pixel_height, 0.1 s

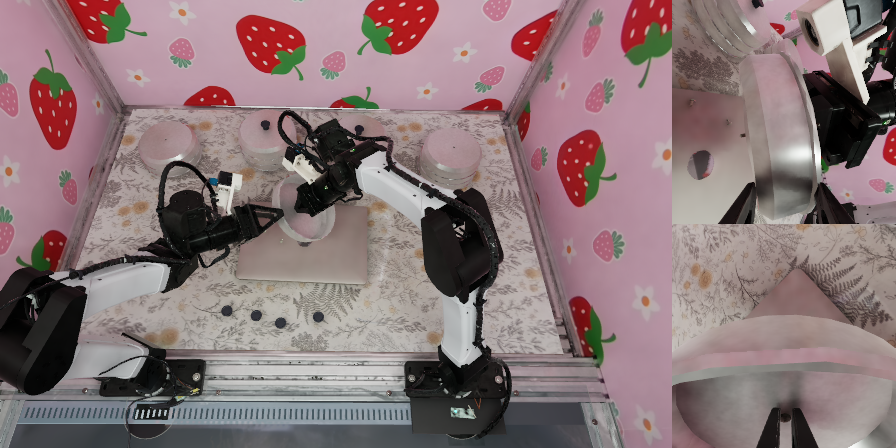R -65 769 486, -58 81 6, 61 39 69, 10. L -117 731 438, 85 25 47, 40 -88 -26, 42. Camera 891, 1 87 50, 100 -2 0

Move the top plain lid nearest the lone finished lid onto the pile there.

R301208121499499500509 L275216163502502499489
